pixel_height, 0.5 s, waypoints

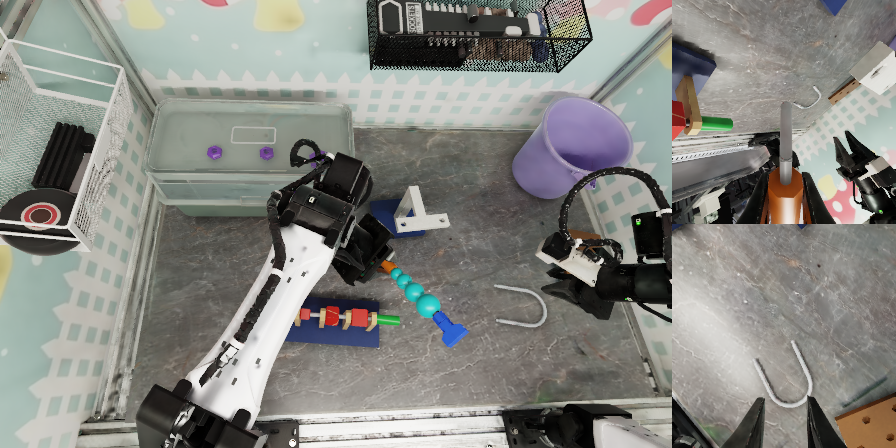R 443 579 147, -29 93 23, 55 -3 83, 28. L 126 547 167, 68 73 -7, 58 -49 65, 18. Camera 750, 6 91 40, 100 -7 0

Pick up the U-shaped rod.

R559286123485503485499 L389247224531507508482
